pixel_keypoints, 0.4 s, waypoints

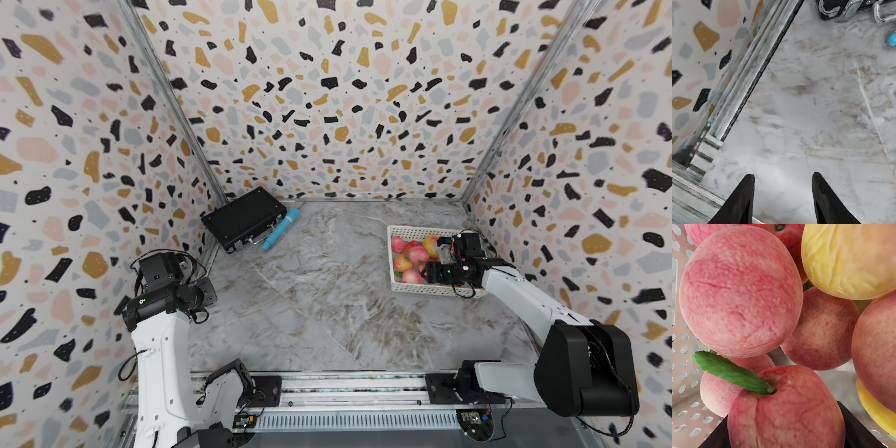R 326 173 781, -19 27 94, 98 11 16, 62. L -369 197 629, -26 23 94, 86 -39 34, 40. Camera 790, 2 -64 -77

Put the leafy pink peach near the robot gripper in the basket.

R619575507582576504607579508 L350612500379599502352617498
